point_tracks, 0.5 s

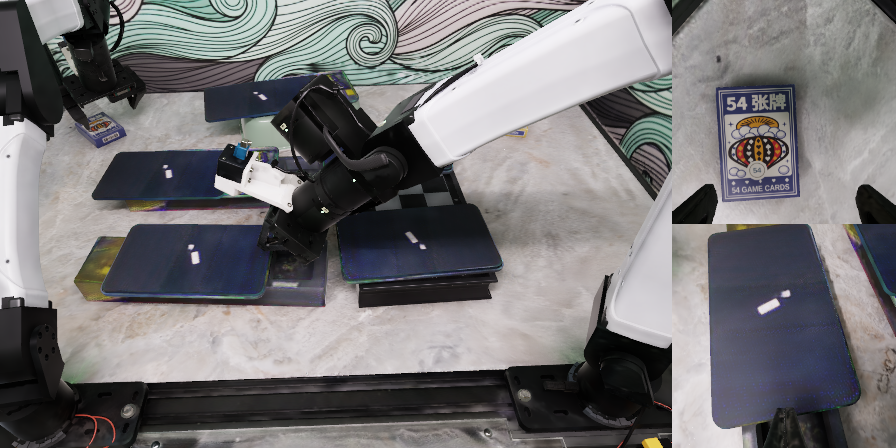R -88 22 581, -65 43 63, 22 -69 69, 0. L -436 -214 878, -23 43 87, 73 -52 45, 90. Camera 508, -2 -71 -70
0: (326.4, 197.3, 0.505)
1: (263.8, 247.2, 0.574)
2: (268.9, 236.0, 0.588)
10: (94.6, 67.0, 0.773)
11: (135.5, 101.2, 0.903)
12: (80.8, 124.6, 0.854)

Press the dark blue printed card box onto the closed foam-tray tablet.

0: (326.1, 197.1, 0.505)
1: (263.6, 247.1, 0.573)
2: (268.7, 235.9, 0.587)
10: (83.8, 61.5, 0.773)
11: (119.8, 94.7, 0.904)
12: (64.1, 116.5, 0.848)
